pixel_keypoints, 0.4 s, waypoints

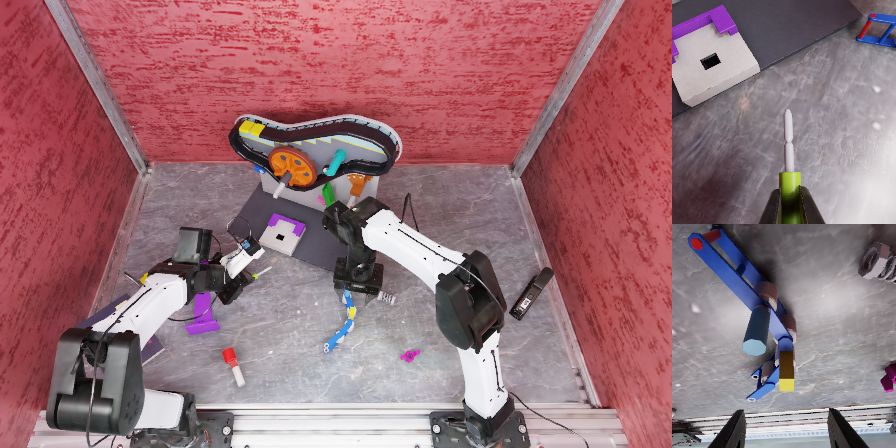R 42 166 924, -8 76 65, 99 15 -6, 51. L -206 128 962, 48 12 87, 62 65 -44, 12. Camera 962, 3 -57 -82

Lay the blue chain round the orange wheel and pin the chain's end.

R523580541500627538533636539 L374580500414584503410576498
